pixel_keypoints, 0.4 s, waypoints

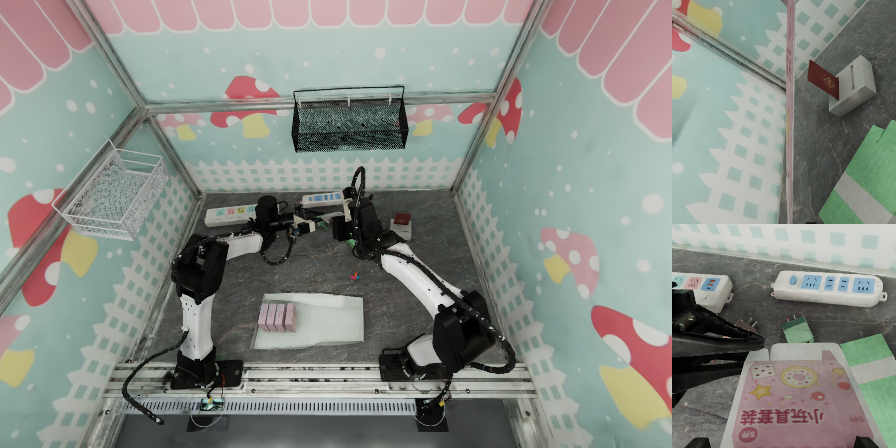R 18 -13 871, -39 -27 88, 92 -20 34, 62. L -54 -27 966, 96 -16 22, 8 94 32, 10. Camera 922, -2 -60 -80

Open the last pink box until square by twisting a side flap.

R523511500495497502516490498 L450495501485492499484484503
